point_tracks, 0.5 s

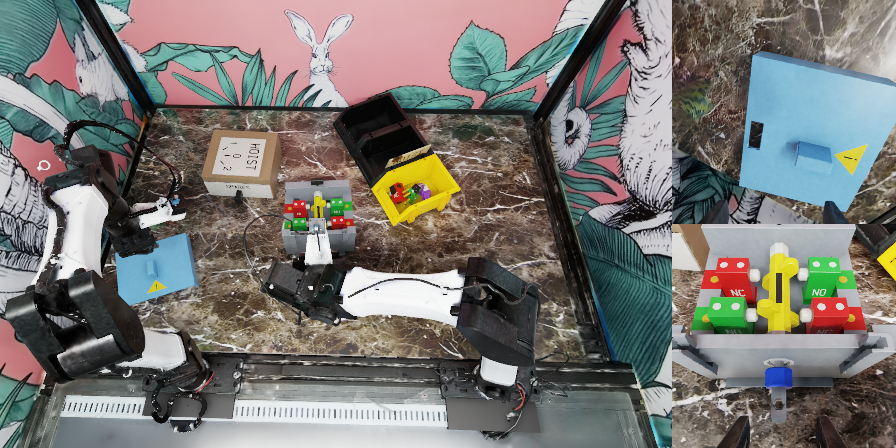R -34 67 832, -2 -37 93, 100 -3 1, 35. L -406 31 817, -7 37 93, 48 83 -29, 53. Camera 875, 0 -47 -88
0: (319.3, 284.4, 0.721)
1: (307.5, 255.7, 0.832)
2: (333.0, 254.8, 0.833)
10: (116.8, 216.7, 0.706)
11: (148.4, 253.6, 0.807)
12: (136.8, 224.5, 0.828)

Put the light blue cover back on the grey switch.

0: (320.3, 284.4, 0.723)
1: (307.6, 256.3, 0.834)
2: (333.5, 255.2, 0.835)
10: (114.9, 230.4, 0.720)
11: (145.9, 271.5, 0.811)
12: (140.1, 238.8, 0.844)
